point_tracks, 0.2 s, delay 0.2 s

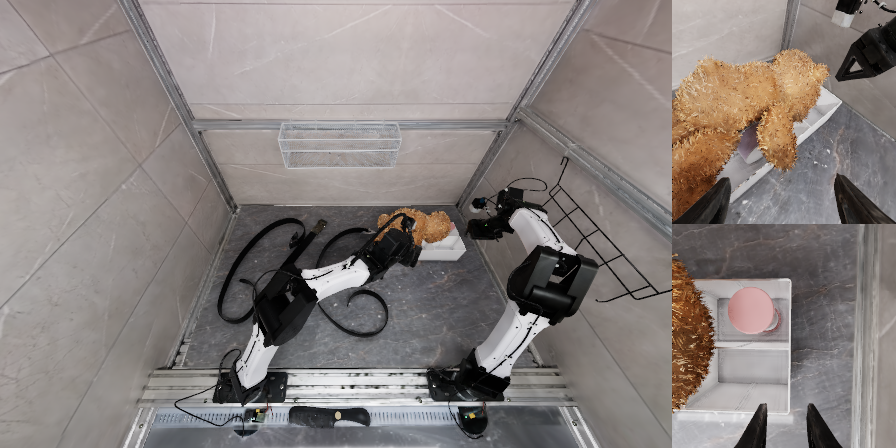R 513 41 832, -4 30 95, 100 2 4, 29. L 247 69 747, 66 -19 73, 73 39 -56, 74. Camera 798, 0 -65 -76
0: (493.7, 225.6, 0.718)
1: (464.4, 234.5, 0.832)
2: (476.9, 234.8, 0.833)
10: (391.5, 254.3, 0.660)
11: (421.2, 250.3, 0.721)
12: (396.0, 238.2, 0.773)

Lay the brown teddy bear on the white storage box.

0: (493.8, 225.5, 0.718)
1: (464.2, 234.5, 0.831)
2: (477.1, 234.8, 0.833)
10: (391.6, 254.5, 0.661)
11: (421.4, 250.6, 0.722)
12: (396.1, 238.5, 0.775)
